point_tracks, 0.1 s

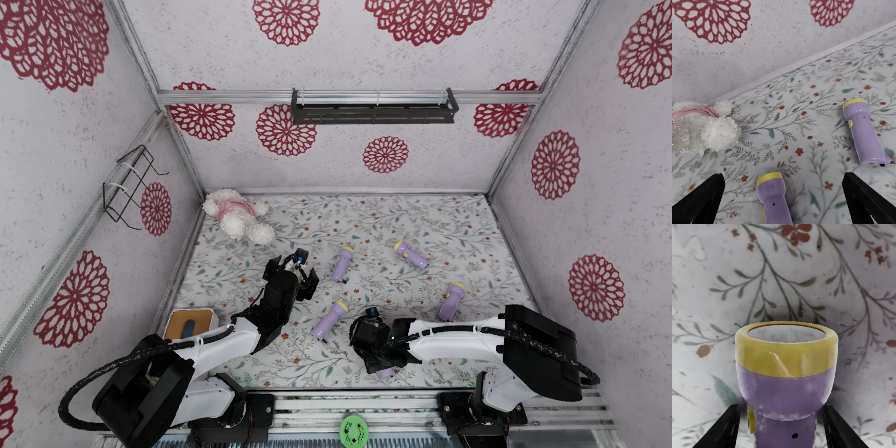R 119 359 833, -5 47 88, 96 -21 16, 59. L -113 118 861, 12 -49 87, 92 39 9, 94. Camera 888, 0 -64 -77
0: (388.5, 352.0, 0.727)
1: (365.9, 360.6, 0.826)
2: (393.4, 352.3, 0.839)
10: (284.4, 295.6, 0.758)
11: (314.4, 273.7, 0.867)
12: (276.7, 258.5, 0.856)

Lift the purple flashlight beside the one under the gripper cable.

0: (389.2, 352.1, 0.727)
1: (374.1, 358.4, 0.830)
2: (386.7, 354.5, 0.836)
10: (284.4, 295.6, 0.758)
11: (314.4, 273.7, 0.867)
12: (276.7, 258.4, 0.856)
